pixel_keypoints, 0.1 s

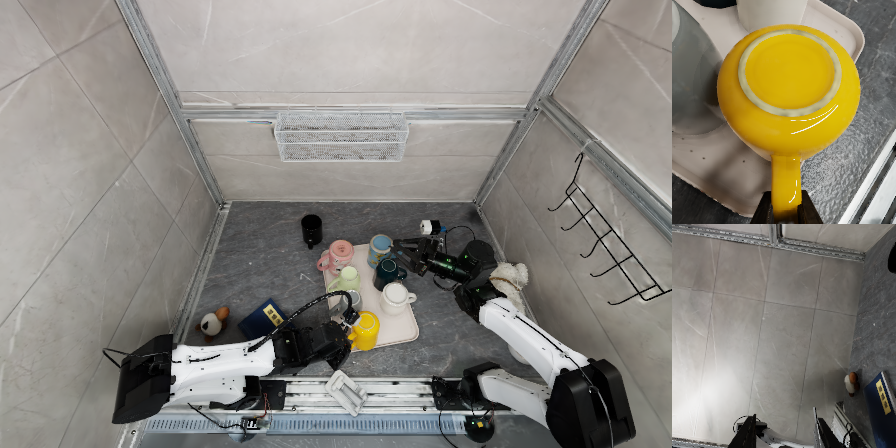R 161 61 709, -91 -35 23, 2 52 85, 35. L 31 333 767, 56 21 80, 65 48 -59, 15. Camera 891, 0 -64 -77

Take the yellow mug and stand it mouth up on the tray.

R607560500563528505559540495 L485683479514677486510670476
